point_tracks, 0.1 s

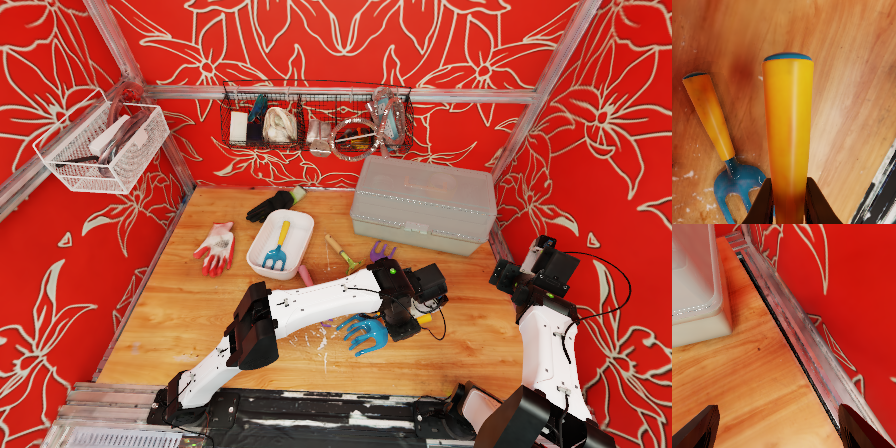R 450 129 719, 37 -7 92, 87 37 -32, 80. L 154 247 705, 22 58 78, 29 72 -63, 19. Camera 794, -1 -65 -76
0: (529.0, 289.5, 0.608)
1: (496.2, 267.5, 0.736)
2: (539.4, 284.7, 0.703)
10: (396.5, 307.9, 0.611)
11: (403.1, 333.4, 0.692)
12: (396.1, 318.1, 0.717)

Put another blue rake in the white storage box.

0: (529.0, 289.5, 0.608)
1: (496.0, 267.4, 0.736)
2: (539.6, 284.8, 0.703)
10: (396.4, 305.5, 0.602)
11: (402.4, 327.0, 0.689)
12: (398.8, 319.2, 0.702)
